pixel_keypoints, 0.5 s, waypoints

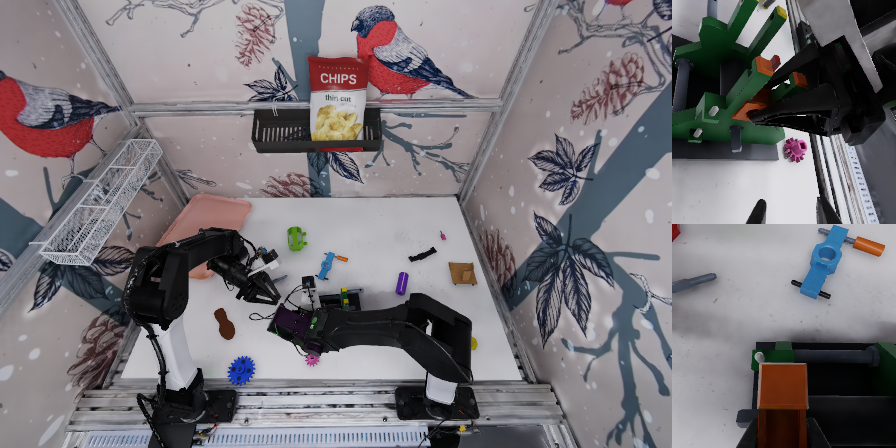R -67 241 831, -7 -8 99, 99 -9 6, 20. L -169 205 808, 83 56 4, -10 22 -97, 28. Camera 881, -1 -64 -77

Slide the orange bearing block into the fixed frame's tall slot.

R477656512469630510487628511 L402574500437615508440606498
